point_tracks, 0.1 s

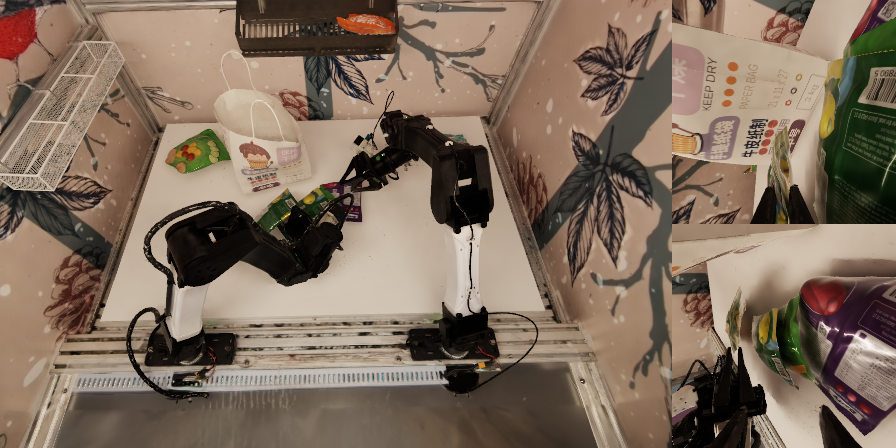R 35 -105 941, -78 46 43, 58 27 77, 50. L -104 -35 928, -32 -71 63, 37 51 77, 10. Camera 855, -2 -52 -85
0: (386.5, 161.1, 0.889)
1: (341.7, 180.2, 0.914)
2: (356.0, 189.3, 0.968)
10: (308.8, 244.6, 0.853)
11: (299.3, 213.8, 0.940)
12: (294.1, 207.7, 0.916)

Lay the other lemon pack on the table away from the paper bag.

0: (386.5, 161.0, 0.889)
1: (341.7, 180.1, 0.914)
2: (356.0, 189.3, 0.967)
10: (308.8, 244.6, 0.853)
11: (298.9, 213.4, 0.938)
12: (294.5, 208.1, 0.918)
